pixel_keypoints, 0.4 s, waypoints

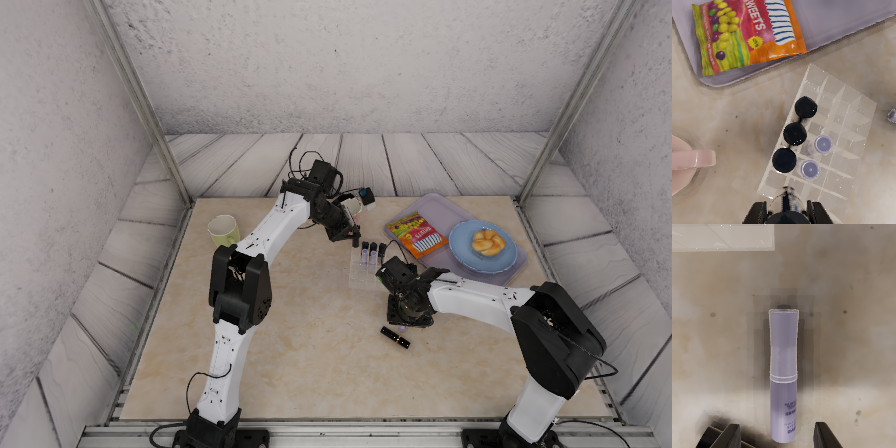R 174 238 909, 2 44 90, 99 11 -8, 38. L 49 20 938, 63 38 68, 28 70 -65, 19. Camera 887, 0 -66 -75

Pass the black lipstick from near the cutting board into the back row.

R576624500557638501583642499 L489488514519518520516510506
